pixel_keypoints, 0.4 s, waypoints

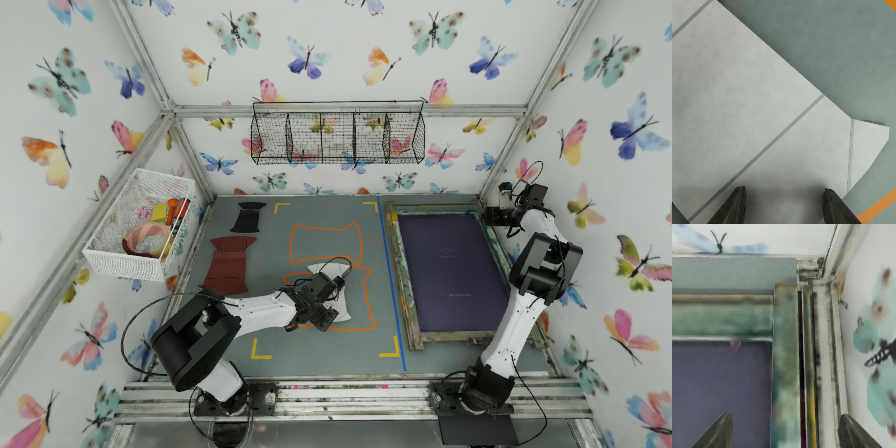R 575 -29 1034, -2 -5 100, 100 -1 2, 67. L -30 275 866, 29 35 89, 74 50 -44, 49. Camera 870, 0 -63 -78

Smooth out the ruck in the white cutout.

R676489500644488500667488500 L475632505498649501480624507
